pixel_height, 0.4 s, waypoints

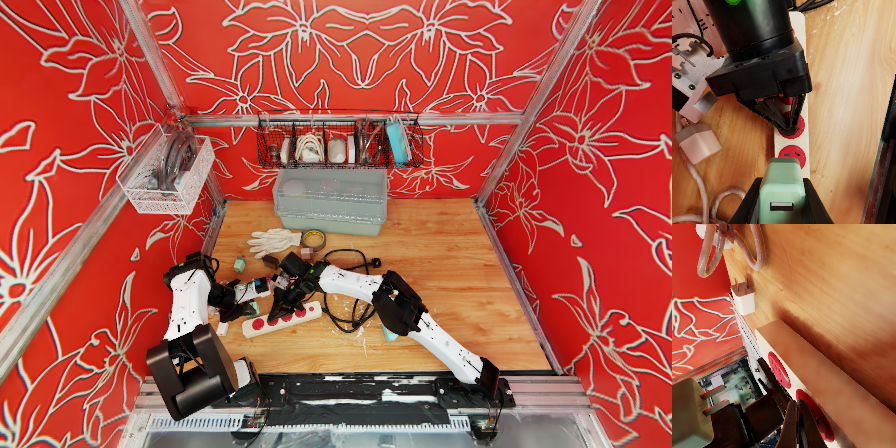R -208 840 327, -69 55 -47, 57 81 12, 0. L -249 758 322, 44 89 12, 26 -1 -96, 26. Camera 883, -1 77 64, 100 1 0

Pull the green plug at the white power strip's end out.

R273319030500501497500 L251306135500499499486
